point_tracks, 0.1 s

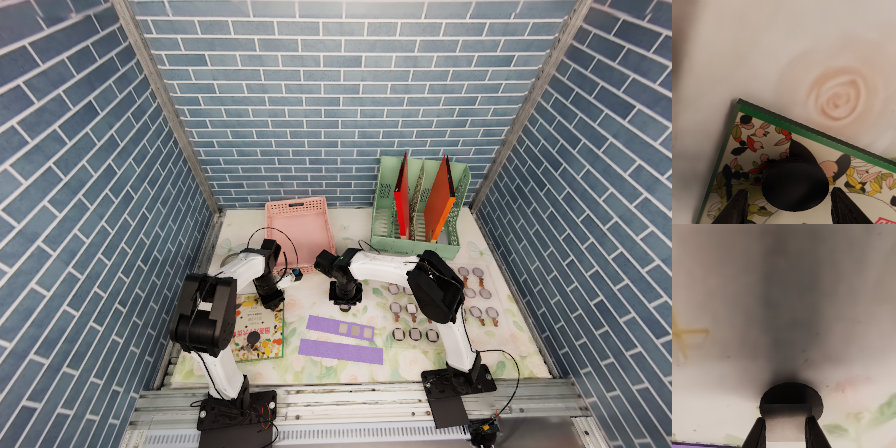R 29 267 917, -1 66 75, 100 5 -3, 24. L -214 255 915, -1 66 75, 52 64 -56, 49. Camera 891, 1 -66 -75
0: (346.0, 285.8, 0.827)
1: (338.2, 303.0, 0.918)
2: (351.1, 303.7, 0.916)
10: (265.7, 282.0, 0.825)
11: (276.4, 308.3, 0.896)
12: (268.4, 291.8, 0.935)

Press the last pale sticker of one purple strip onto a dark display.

0: (346.2, 287.6, 0.831)
1: (339.5, 304.8, 0.921)
2: (351.0, 305.4, 0.920)
10: (265.8, 284.4, 0.829)
11: (276.3, 310.9, 0.898)
12: (268.3, 294.3, 0.938)
